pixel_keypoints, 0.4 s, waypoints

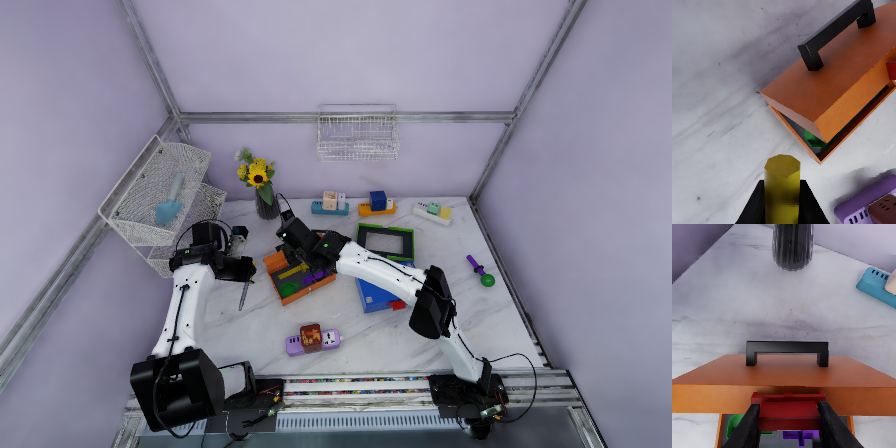R -123 67 831, -37 -4 93, 85 -41 33, 40. L -252 135 799, 25 22 94, 96 4 -26, 20. Camera 874, 0 -64 -77

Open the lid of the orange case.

R472540498454538500469528497 L388564500418569503410568498
